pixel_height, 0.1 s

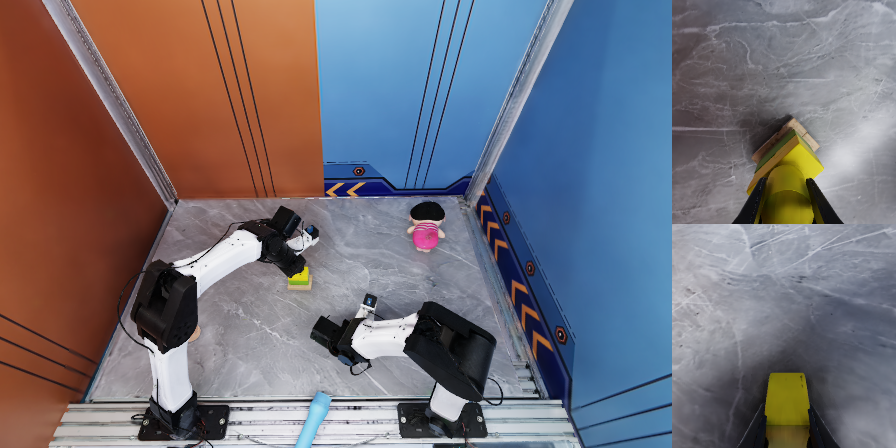R 70 881 354, 25 76 59, 92 0 -38, 28. L -125 797 510, 25 94 25, 68 1 -73, 29. Camera 899, -1 76 65, 100 1 0

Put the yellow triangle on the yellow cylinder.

R364329018500500500493 L297267101500500500497
